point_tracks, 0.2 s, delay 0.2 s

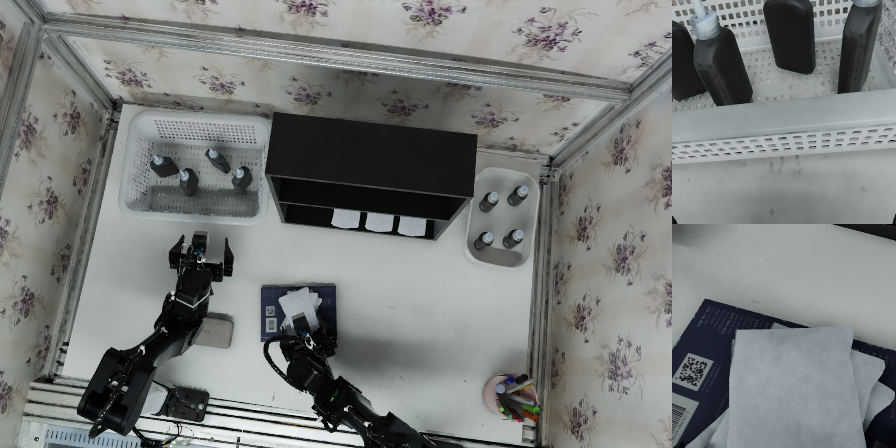R -80 237 1422, -30 -65 70, 94 -34 9, 80. L -310 42 1428, -1 -80 61, 99 8 12, 95. Camera 1481, 1 -23 -97
0: (316.2, 366.7, 1.338)
1: (282.0, 332.5, 1.417)
2: (322.1, 317.6, 1.426)
10: (198.2, 285.3, 1.355)
11: (229.3, 243.6, 1.435)
12: (180.0, 239.7, 1.421)

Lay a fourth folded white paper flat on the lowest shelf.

0: (316.2, 366.7, 1.339)
1: (284.0, 331.9, 1.419)
2: (320.4, 318.3, 1.427)
10: (198.1, 285.2, 1.355)
11: (229.2, 243.6, 1.435)
12: (180.0, 239.7, 1.421)
